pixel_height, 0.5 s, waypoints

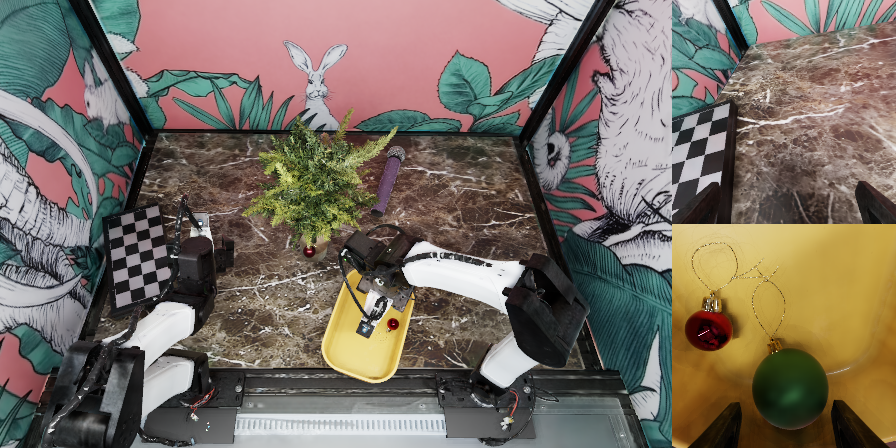R 126 862 361, 7 98 20, -89 -3 45, 64. L -298 826 471, -27 43 86, 96 23 19, 94. Camera 924, 2 85 53, 100 -2 0

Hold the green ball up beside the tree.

R382295036501499502501 L201240098500500500500
